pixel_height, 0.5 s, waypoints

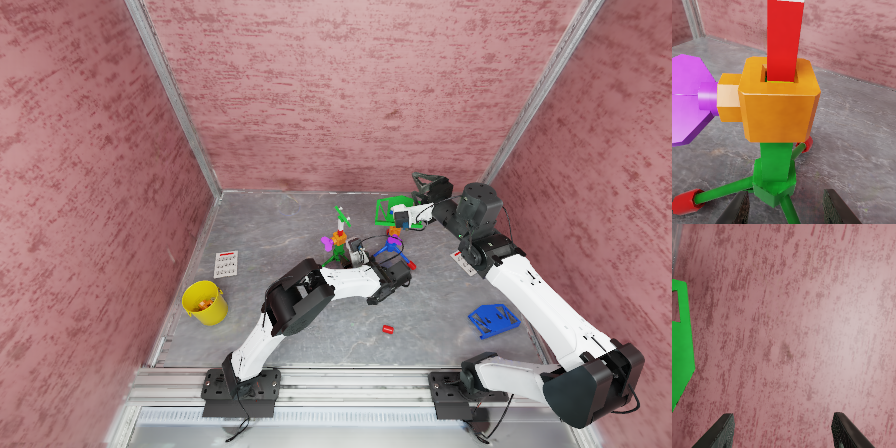R 220 471 515, -42 13 90, -19 -98 5, 61. L 58 742 475, -43 30 85, 88 -7 47, 46. Camera 863, 2 78 63, 100 -3 0

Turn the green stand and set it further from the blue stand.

R416186392500500500501 L346254123503498508501
